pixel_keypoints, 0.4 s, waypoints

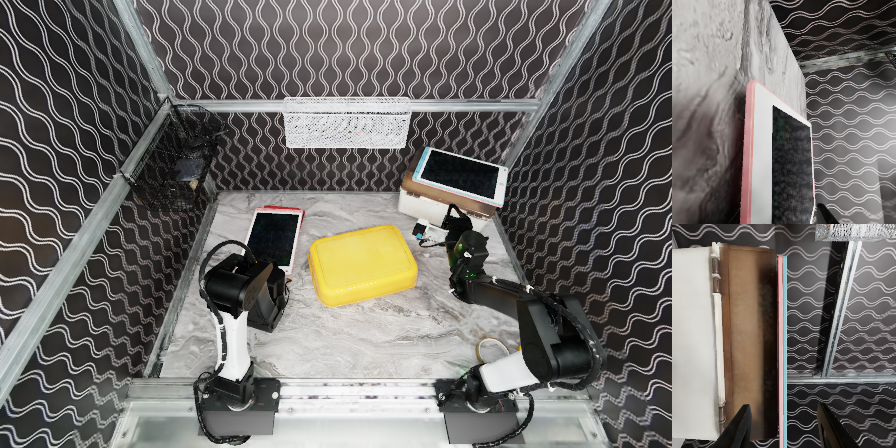R 340 -32 860, 10 -78 62, 0 -63 -78, 47. L -239 135 975, -36 -51 78, 2 -84 -55, 50. Camera 882, 0 -62 -78

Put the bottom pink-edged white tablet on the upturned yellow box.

R620534500610496504617471496 L434588470428544480429556463
